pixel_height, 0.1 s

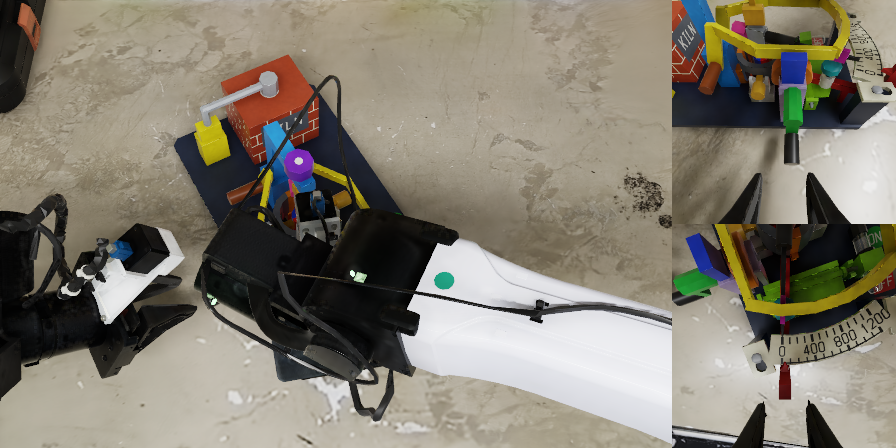R 6 584 189, -5 97 26, 98 0 19, 31. L -147 631 242, 71 57 42, 50 1 -86, 32. Camera 709, 2 89 46, 100 -2 0

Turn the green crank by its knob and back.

R329336125500500500501 L180305071499501500500
